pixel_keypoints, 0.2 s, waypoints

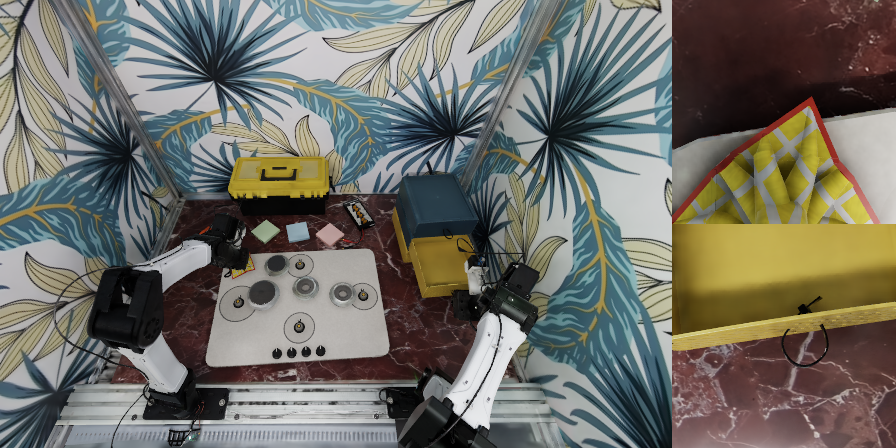R 327 199 750, 2 16 99, 100 4 -2, 51. L -316 120 962, -1 27 96, 99 13 -3, 18. Camera 888, 1 -62 -78

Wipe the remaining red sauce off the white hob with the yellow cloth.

R651625500612616500644617499 L390549499409561497400560498
